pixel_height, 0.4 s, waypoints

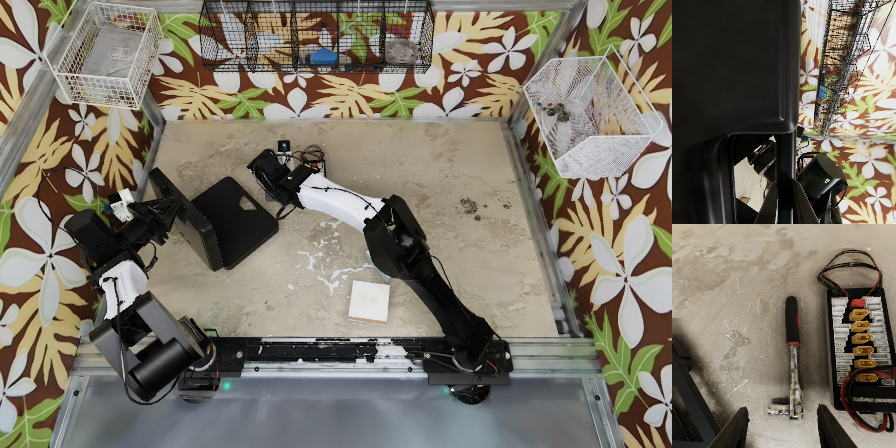R -149 841 597, -15 76 63, 99 11 10, 49. L -373 716 468, 52 14 84, 11 -99 10, 13. Camera 928, -1 87 49, 100 2 0

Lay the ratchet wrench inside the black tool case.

R289187076500496486501 L178203210499503498487
